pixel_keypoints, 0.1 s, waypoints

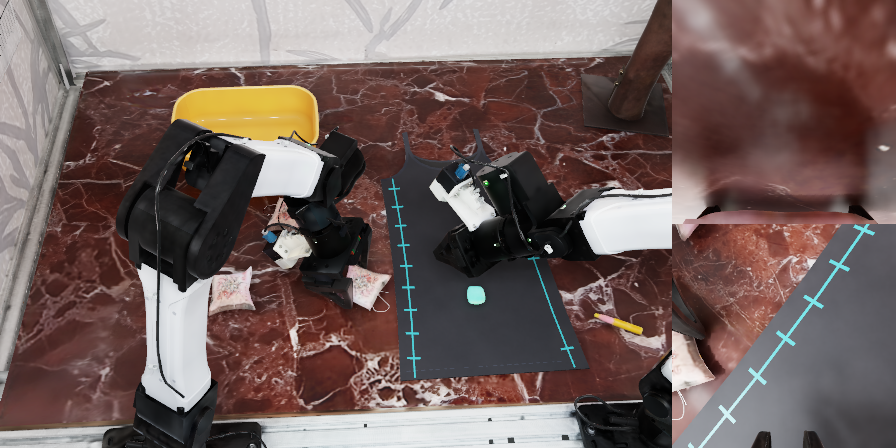R 161 39 1014, -52 18 83, 74 -40 55, 19. L 24 86 1028, 34 67 65, 35 -74 58, 64. Camera 883, 0 -61 -79

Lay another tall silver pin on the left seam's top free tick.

R651569484572572472589546475 L487506500522562494508612507
